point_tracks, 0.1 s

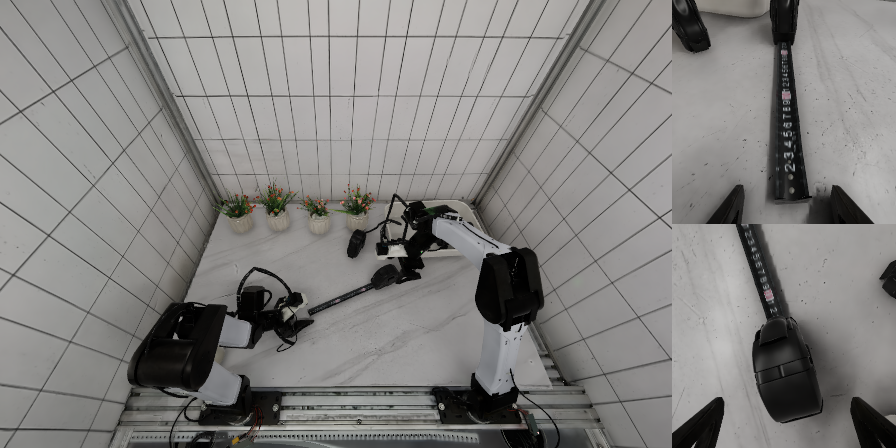R 193 145 811, -40 68 61, -10 -70 71, 93. L -93 282 788, 82 4 57, 39 70 -60, 57. Camera 796, 0 -65 -76
0: (417.4, 245.1, 0.738)
1: (400.1, 283.2, 0.771)
2: (390.8, 254.8, 0.851)
10: (270.0, 320.1, 0.719)
11: (310.8, 324.6, 0.764)
12: (303.0, 302.3, 0.811)

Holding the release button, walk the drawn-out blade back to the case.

0: (415.1, 244.2, 0.714)
1: (390.4, 278.8, 0.758)
2: (396.3, 252.7, 0.839)
10: (269.9, 319.9, 0.718)
11: (310.7, 324.6, 0.763)
12: (303.0, 302.1, 0.810)
